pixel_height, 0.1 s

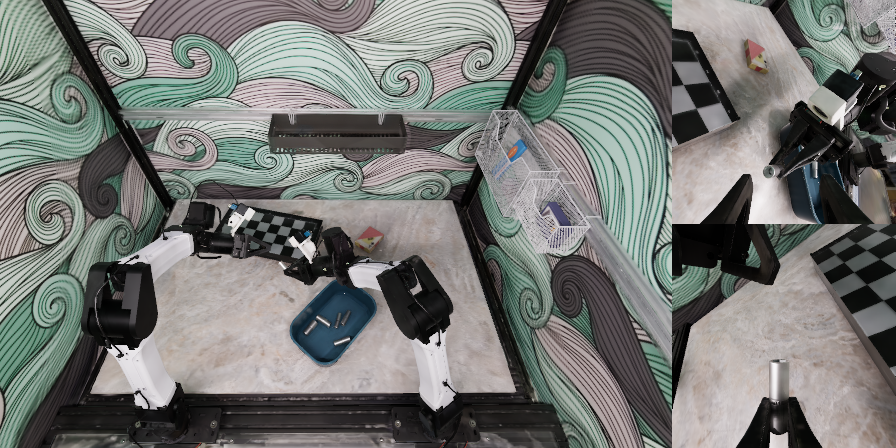R -133 802 506, -91 40 13, 32 47 82, 13. L -198 731 537, 92 37 16, 39 -71 -59, 49. Camera 909, 0 76 65, 100 -1 0

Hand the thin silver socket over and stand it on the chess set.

R287261136509498508487 L270253162493503496501
